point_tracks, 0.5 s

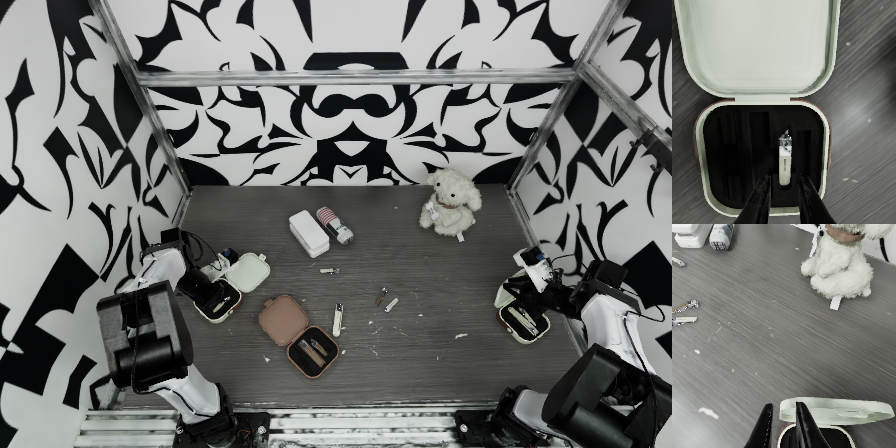R 421 146 833, -45 -11 89, 81 -46 35, 15. L -314 192 909, 18 49 86, 78 47 -42, 18. Camera 885, 1 -63 -78
0: (562.0, 299.6, 0.726)
1: (506.2, 288.4, 0.826)
2: (515.4, 280.8, 0.839)
10: (192.5, 281.5, 0.806)
11: (221.3, 301.2, 0.901)
12: (212.2, 293.2, 0.917)

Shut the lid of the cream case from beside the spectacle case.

0: (549.1, 269.4, 0.728)
1: (505.1, 281.7, 0.833)
2: (513.5, 275.9, 0.844)
10: (192.5, 281.5, 0.806)
11: (221.1, 301.0, 0.901)
12: (212.3, 293.3, 0.916)
